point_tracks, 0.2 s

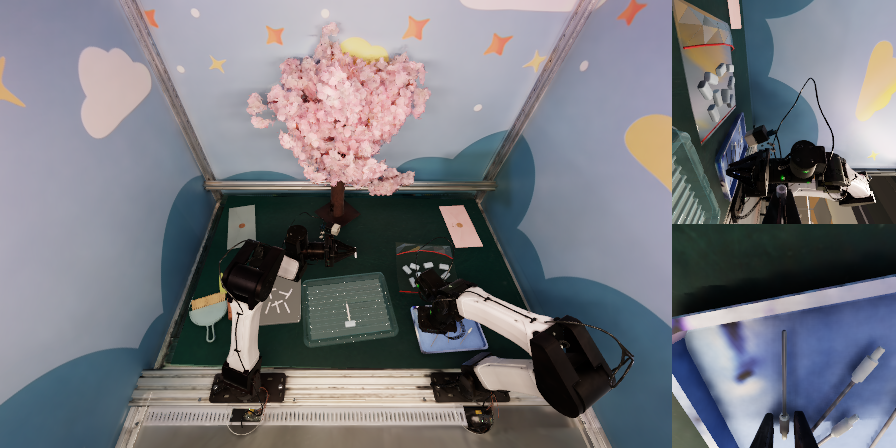R 292 327 851, 1 64 77, 99 8 -8, 15. L 52 88 889, 100 0 0, 0 -65 -76, 4. Camera 883, 0 -63 -77
0: (440.6, 314.1, 0.759)
1: (423.7, 328.2, 0.853)
2: (435.2, 329.5, 0.850)
10: (315.3, 250.9, 0.889)
11: (352.3, 248.9, 0.880)
12: (351.9, 253.1, 0.898)

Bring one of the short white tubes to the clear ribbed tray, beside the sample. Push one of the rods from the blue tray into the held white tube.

0: (440.4, 313.9, 0.759)
1: (423.6, 328.0, 0.853)
2: (435.0, 329.1, 0.850)
10: (315.3, 250.9, 0.888)
11: (352.2, 249.2, 0.881)
12: (351.9, 252.8, 0.897)
